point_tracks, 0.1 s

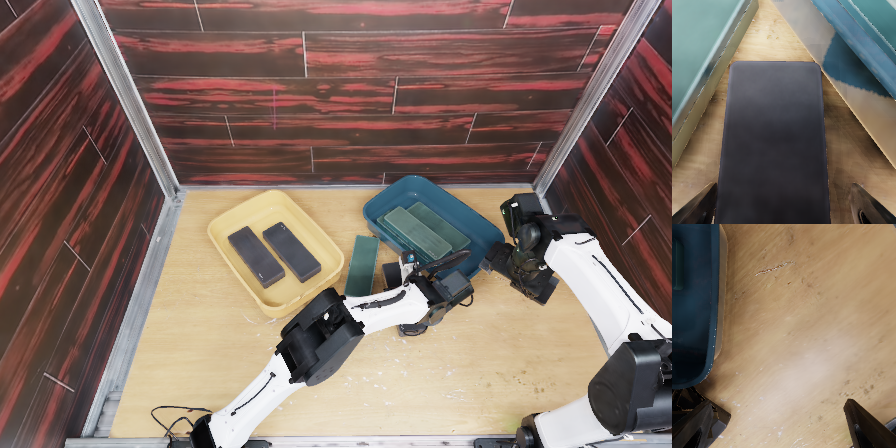R 376 125 836, 17 46 87, 75 52 -42, 92. L 174 175 976, -9 -1 100, 99 -13 9, 88. Camera 896, 0 -63 -78
0: (525.9, 261.6, 0.731)
1: (488.0, 267.9, 0.859)
2: (536.9, 298.1, 0.813)
10: (420.3, 304.4, 0.857)
11: (426.8, 290.8, 0.981)
12: (384.6, 297.1, 0.971)

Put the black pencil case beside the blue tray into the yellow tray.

0: (525.9, 261.5, 0.731)
1: (487.9, 267.8, 0.859)
2: (536.9, 298.0, 0.813)
10: (418.5, 306.8, 0.862)
11: (424.5, 293.7, 0.987)
12: (382.5, 299.7, 0.976)
